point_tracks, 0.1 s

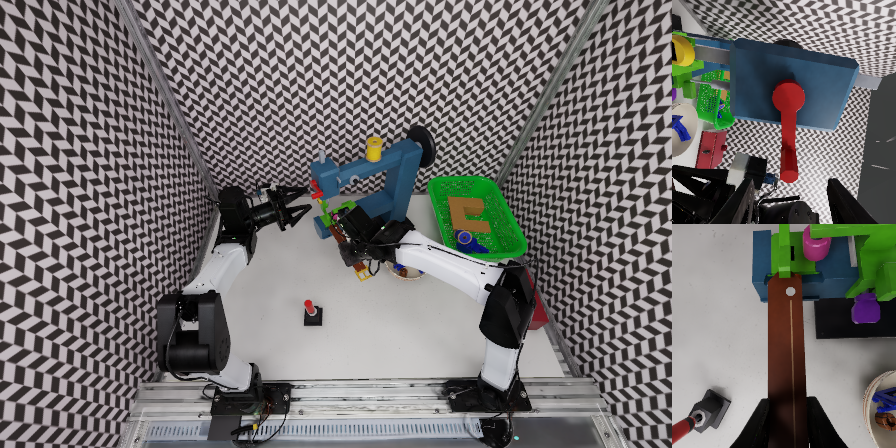R 41 76 840, -26 14 95, 89 -36 30, 29. L -82 -65 766, 89 -37 28, -9 -73 -67, 51. Camera 884, -2 -63 -78
0: (364.8, 247.4, 0.725)
1: (342.6, 253.5, 0.832)
2: (357.4, 247.0, 0.847)
10: (261.6, 215.7, 0.732)
11: (302.7, 188.5, 0.742)
12: (307.1, 209.5, 0.790)

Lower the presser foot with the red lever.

0: (364.5, 247.8, 0.727)
1: (347.0, 251.9, 0.839)
2: (353.0, 249.3, 0.845)
10: (262.8, 216.2, 0.733)
11: (303.8, 188.9, 0.743)
12: (308.1, 209.6, 0.790)
